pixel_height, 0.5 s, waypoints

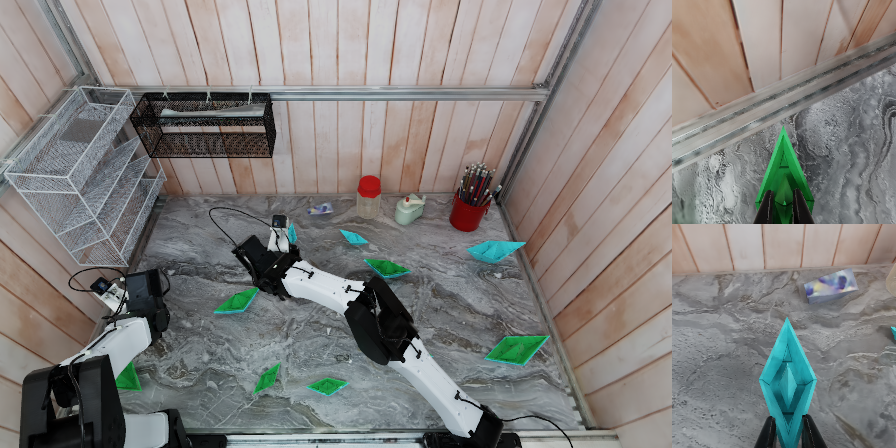R -139 809 609, 10 50 86, 99 -1 -11, 17. L -499 817 418, -67 63 38, 47 -4 88, 8. Camera 901, 0 76 65, 100 1 0

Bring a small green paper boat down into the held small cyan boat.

R288252126507458507496 L169304121492594499497
